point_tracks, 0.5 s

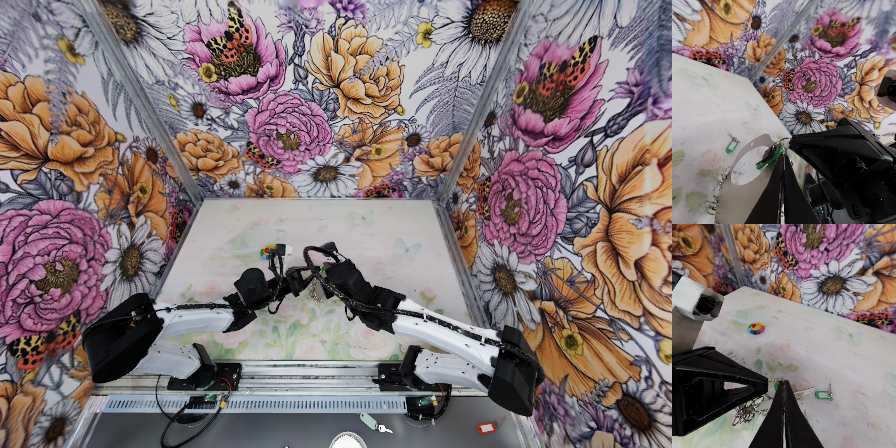R -25 122 750, -43 -33 84, 87 -39 29, 2. L -60 136 761, 87 -36 33, 36 0 -93, 2. Camera 875, 0 -65 -76
0: (346.7, 288.3, 0.649)
1: (324.1, 267.8, 0.747)
2: (330.6, 264.5, 0.753)
10: (277.0, 288.0, 0.721)
11: (316.7, 270.7, 0.751)
12: (314.6, 269.5, 0.771)

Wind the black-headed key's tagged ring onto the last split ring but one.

0: (345.9, 288.1, 0.650)
1: (323.3, 268.0, 0.748)
2: (329.4, 265.0, 0.754)
10: (277.0, 287.9, 0.721)
11: (316.7, 270.5, 0.751)
12: (314.7, 269.4, 0.770)
